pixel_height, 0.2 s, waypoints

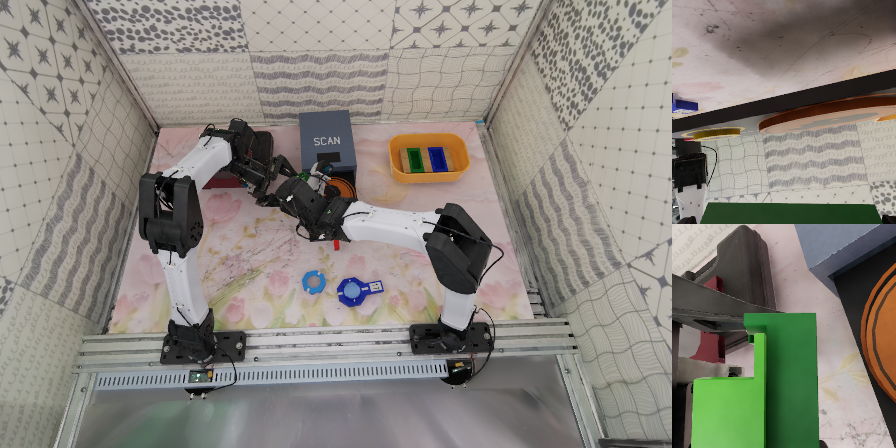R -99 769 512, -33 60 73, 80 59 -11, 24. L -118 796 550, 81 58 -11, 24 -14 96, 84. Camera 941, 0 87 49, 100 0 0

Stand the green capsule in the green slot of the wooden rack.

R297198171500500499490 L291191143500500502501
